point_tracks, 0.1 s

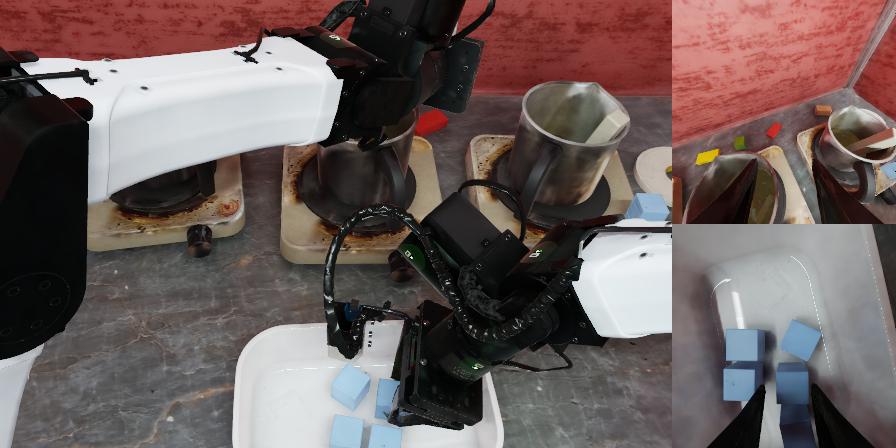R 65 168 602, -43 57 70, 15 -72 67, 41. L 107 -175 640, 36 -35 87, 92 31 -25, 48. Camera 599, 2 -67 -74
0: (472.9, 341.6, 0.517)
1: (399.3, 423.7, 0.581)
2: (404.1, 367.3, 0.622)
10: (409.6, 72.0, 0.536)
11: (470.1, 64.2, 0.632)
12: (407.6, 48.5, 0.649)

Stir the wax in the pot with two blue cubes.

0: (486.5, 301.5, 0.475)
1: (402.4, 392.0, 0.540)
2: (407.6, 332.6, 0.581)
10: (409.6, 71.8, 0.536)
11: (470.3, 64.3, 0.632)
12: (407.5, 48.5, 0.649)
